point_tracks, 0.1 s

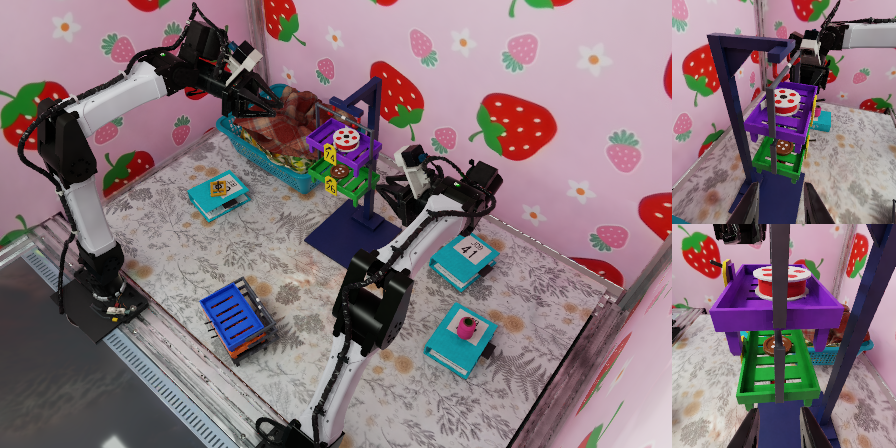R 101 -75 1042, -71 -38 59, 68 -56 46, 29. L -128 -236 1071, 90 42 -10, -39 69 -61, 30. Camera 1025, -1 -65 -76
0: (437.6, 207.6, 0.971)
1: (379.2, 192.3, 1.031)
2: (395.0, 179.2, 1.053)
10: (220.5, 83.6, 1.082)
11: (266.9, 114.3, 1.056)
12: (278.5, 100.4, 1.086)

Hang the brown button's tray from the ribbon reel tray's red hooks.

done
